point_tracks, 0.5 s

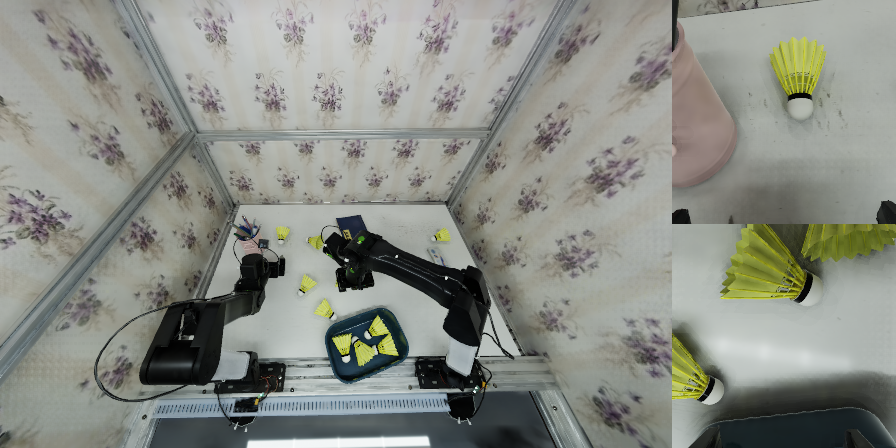R 57 205 697, -1 60 80, 98 -14 12, 57. L -260 130 823, -4 -37 93, 99 7 7, 89. Camera 791, 1 -65 -76
0: (356.2, 270.6, 0.601)
1: (341.7, 288.2, 0.692)
2: (364.4, 284.1, 0.701)
10: (260.4, 275.6, 0.711)
11: (283.5, 258.0, 0.827)
12: (255.0, 256.4, 0.819)

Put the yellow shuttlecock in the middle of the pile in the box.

0: (358.2, 247.2, 0.659)
1: (344.1, 265.8, 0.751)
2: (365.0, 261.2, 0.763)
